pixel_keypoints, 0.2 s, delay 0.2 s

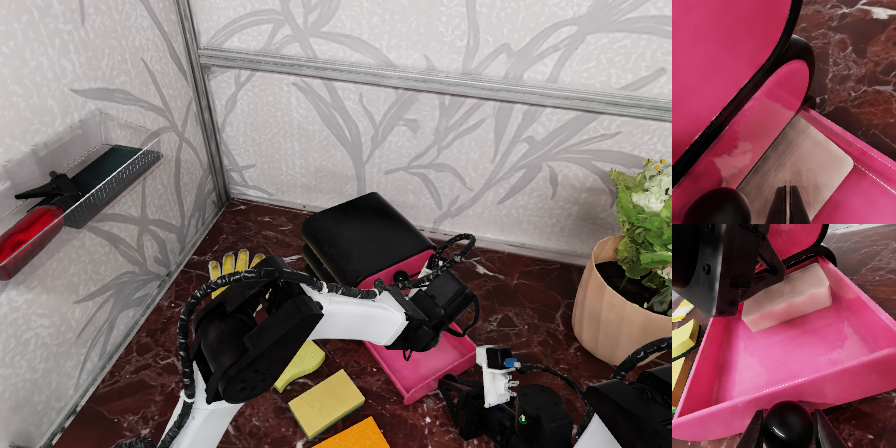R 201 281 777, -50 -28 82, 85 2 52, 31. L 146 165 851, 11 2 99, 92 38 -11, 0. Camera 760, 0 -75 -66

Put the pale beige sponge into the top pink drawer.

R670807500610741511619738490 L580654521580637518570630518
